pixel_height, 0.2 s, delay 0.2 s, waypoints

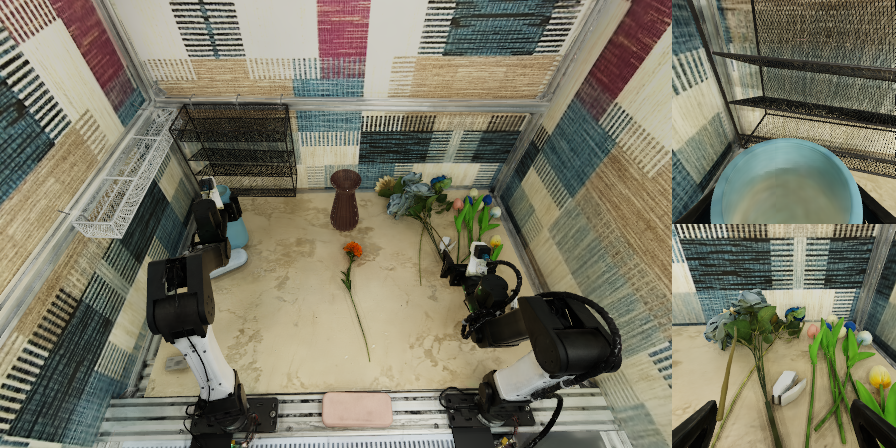R 363 758 491, 2 13 99, 100 2 -2, 92. L -356 692 656, -21 17 96, 98 -1 21, 77. Camera 884, 0 78 62, 100 0 0

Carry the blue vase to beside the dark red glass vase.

R463255126 L215188233505500501458
